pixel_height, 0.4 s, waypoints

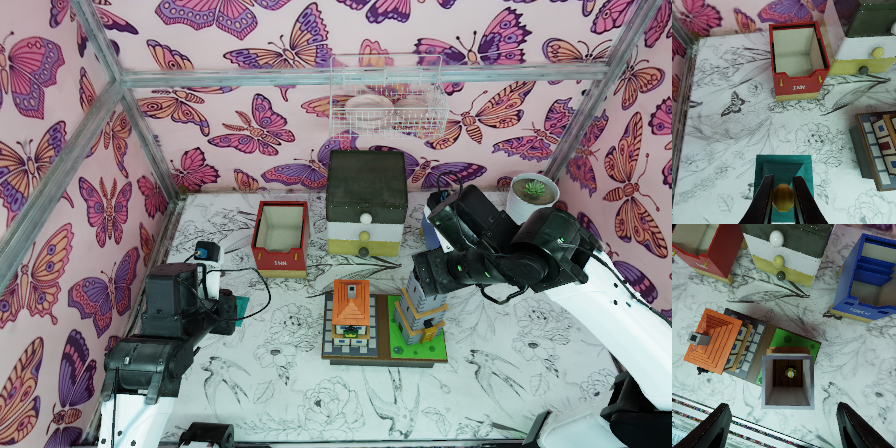R 166 563 365, -19 85 49, 95 2 32, 75. L -214 632 354, 9 66 74, 99 1 -12, 13. Camera 906, -1 77 64, 100 1 0

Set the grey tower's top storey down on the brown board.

R441270338498502497499 L223295274500500500494
